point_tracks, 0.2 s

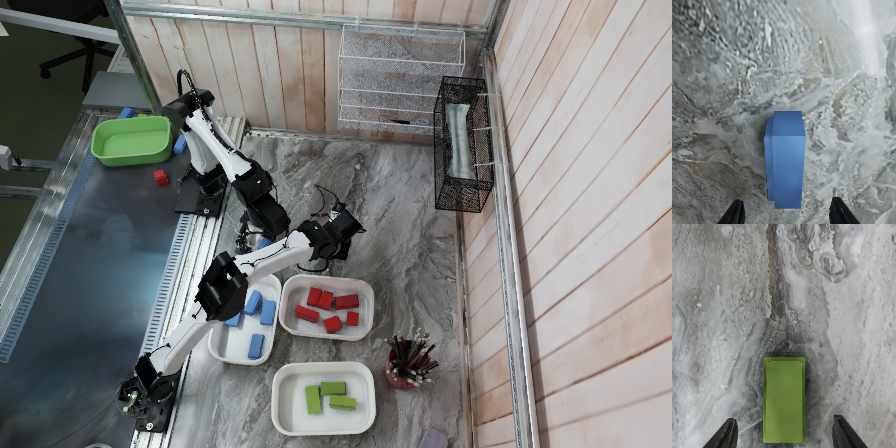R -4 57 1338, 11 2 99, 97 23 -12, 55. L -203 30 1343, -1 50 87, -89 -39 22, 49. Camera 1233, 0 -51 -86
0: (329.1, 244.9, 1.218)
1: (321.9, 240.7, 1.342)
2: (347.3, 247.0, 1.333)
10: (259.6, 212.8, 1.238)
11: (254.9, 229.7, 1.350)
12: (275.6, 239.3, 1.335)

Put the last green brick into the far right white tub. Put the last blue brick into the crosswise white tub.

0: (329.2, 244.7, 1.218)
1: (322.0, 240.6, 1.342)
2: (347.6, 246.9, 1.333)
10: (259.6, 212.8, 1.239)
11: (255.1, 229.8, 1.350)
12: (275.5, 239.1, 1.335)
